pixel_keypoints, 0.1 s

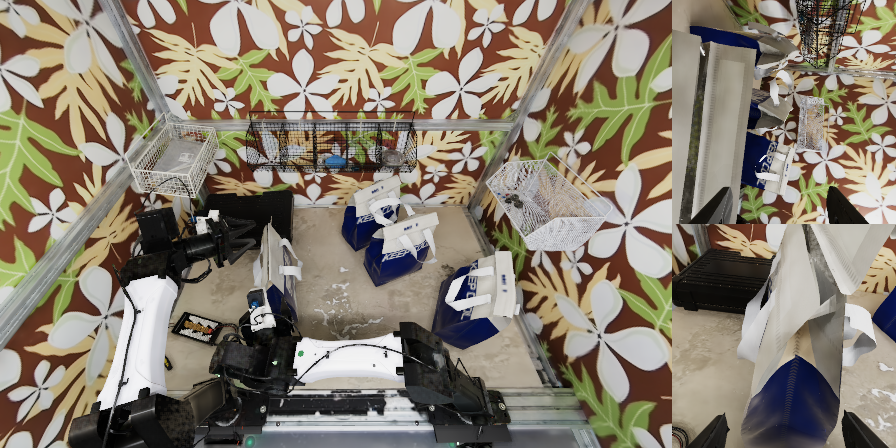R -169 205 669, -17 -47 87, 98 -19 10, 69. L -207 23 640, 78 -25 57, 20 -77 -61, 57. Camera 839, -1 -66 -75

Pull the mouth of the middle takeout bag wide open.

R433690472416629472455617474 L361537500415498503415530497
